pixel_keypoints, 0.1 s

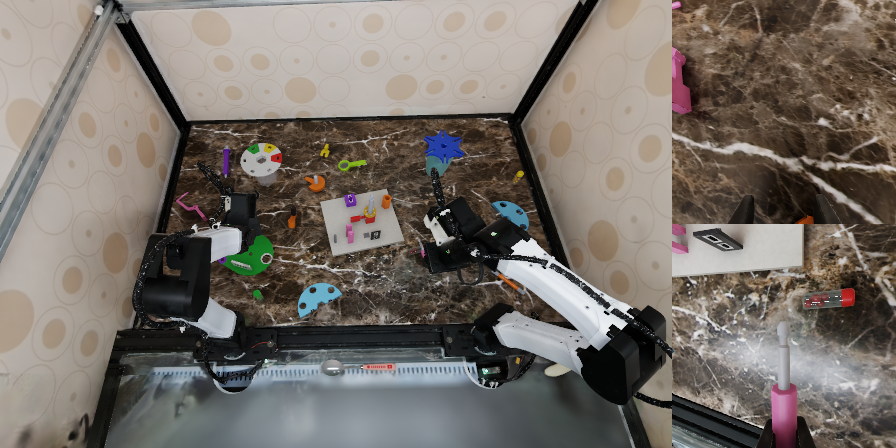R 224 92 855, -27 27 92, 95 -7 30, 12. L -279 2 1016, -32 -12 94, 92 -29 27, 36. Camera 923, -2 -47 -88

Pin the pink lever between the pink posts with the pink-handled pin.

R621541500588555502595554498 L395510500399486494378502491
